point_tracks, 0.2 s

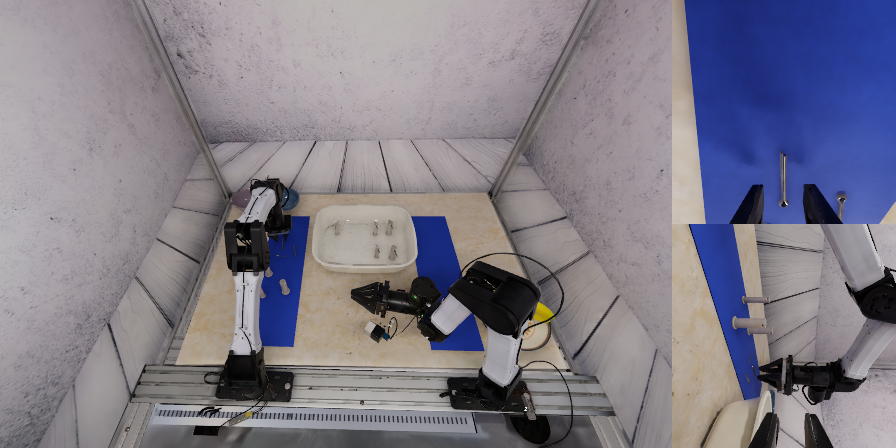R 57 200 797, -97 -12 19, -6 -66 -74, 14. L -207 53 1064, 4 66 75, 99 -12 6, 23. Camera 862, -4 -65 -76
0: (399.2, 302.1, 0.775)
1: (356.1, 297.7, 0.810)
2: (356.0, 291.9, 0.785)
10: (274.7, 216.5, 0.974)
11: (286.7, 237.4, 1.065)
12: (275.3, 238.8, 1.063)

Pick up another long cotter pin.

0: (399.3, 302.1, 0.775)
1: (356.1, 297.7, 0.810)
2: (356.0, 291.9, 0.784)
10: (275.5, 219.4, 0.986)
11: (287.2, 239.9, 1.077)
12: (276.2, 241.3, 1.074)
